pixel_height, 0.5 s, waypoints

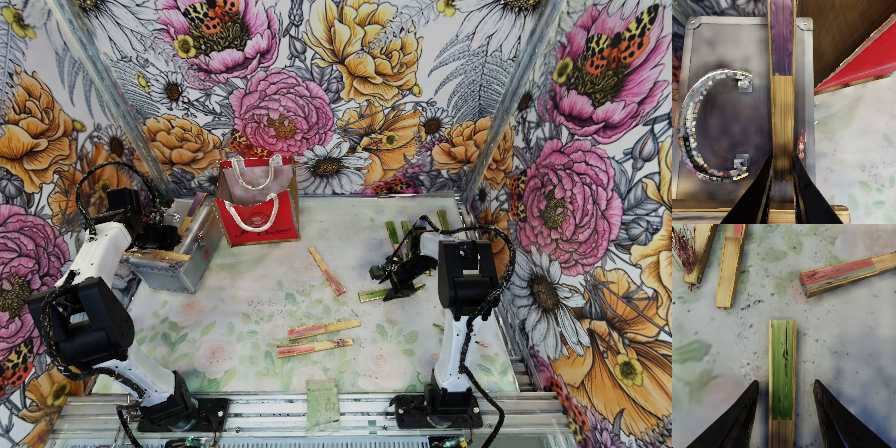R 144 855 460, -58 81 -12, -22 -2 98, 57. L -463 704 539, 9 85 53, 99 -1 -14, 19. Camera 878, 0 76 65, 100 0 0

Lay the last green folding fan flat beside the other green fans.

R383293014497501502486 L175239175501500500510
